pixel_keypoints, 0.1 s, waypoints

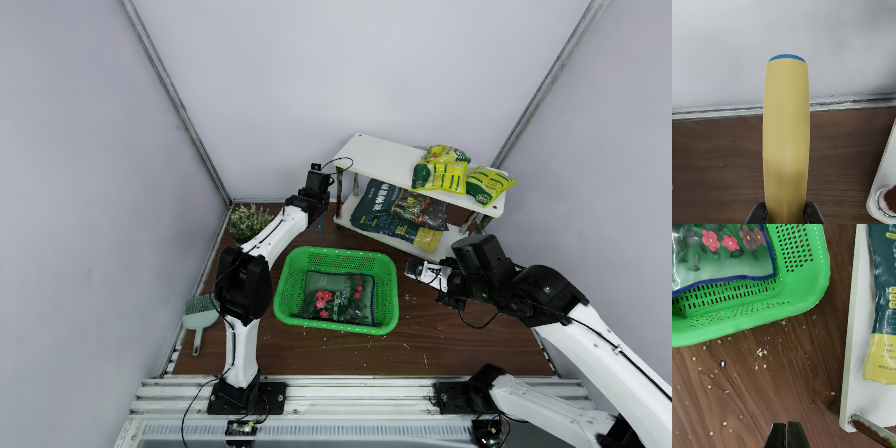R 241 144 592, -24 16 96, 35 -90 24, 0. L -81 -101 842, -10 -28 95, 99 6 13, 19. Camera 792, -1 -65 -76

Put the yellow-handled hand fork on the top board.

R632591501594590501596579501 L477470470481461474473461476
